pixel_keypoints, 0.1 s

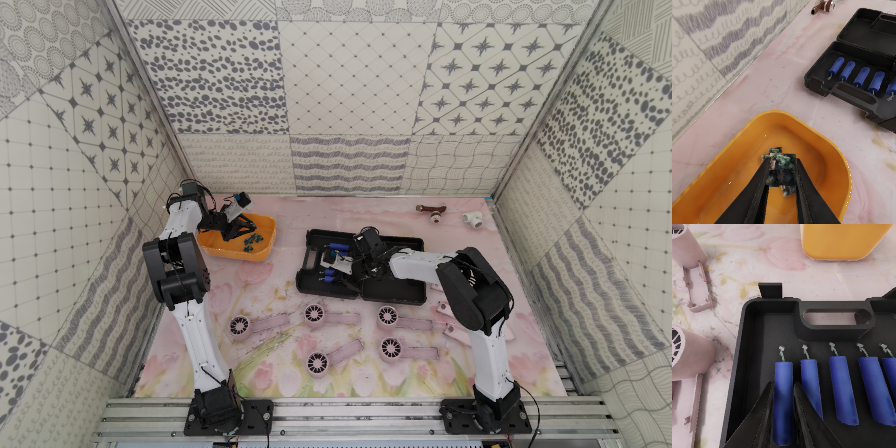R -1 169 962, -70 36 61, 15 -77 63, 18. L -277 6 997, 67 13 73, 46 71 -54, 26. Camera 886, 1 -64 -77

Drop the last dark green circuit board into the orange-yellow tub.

R529567503500590507501580498 L377503514411519521408509514
